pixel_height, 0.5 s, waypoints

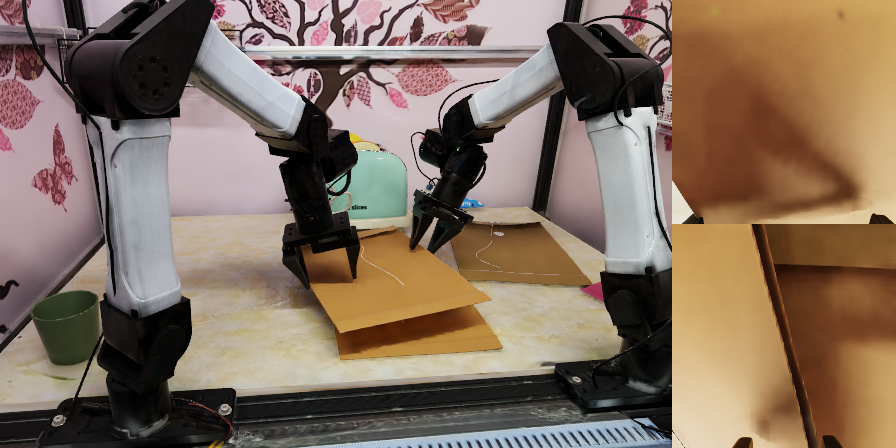R 161 324 783, -41 90 -12, 90 42 7, 33. L -10 326 664, 22 97 9, 97 -23 3, 72. Camera 399, 0 34 94, 100 0 0

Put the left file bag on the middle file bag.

R444247080488484506501 L365258086515483493501
